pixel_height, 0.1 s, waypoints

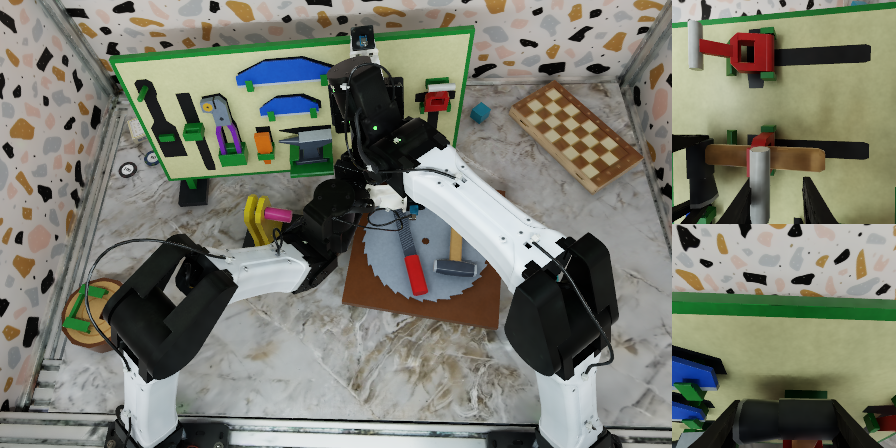R 9 603 535, -4 44 89, 100 -2 6, 64. L 21 685 475, 37 6 93, 0 100 -7, 32. Camera 860, -5 90 44, 100 6 0

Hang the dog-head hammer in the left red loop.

R367082272507501503459 L373148176501499500499
